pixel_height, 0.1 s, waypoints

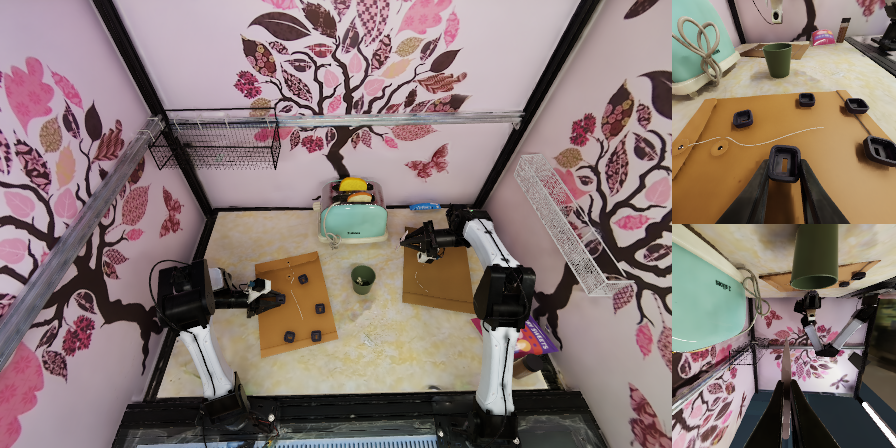R 211 700 528, -97 22 6, -6 0 -100, 9. L -198 866 417, 92 36 17, 16 6 -99, 30. Camera 907, 0 76 65, 100 0 0

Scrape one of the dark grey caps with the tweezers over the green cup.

R405241208500499500491 L281291083490511500490
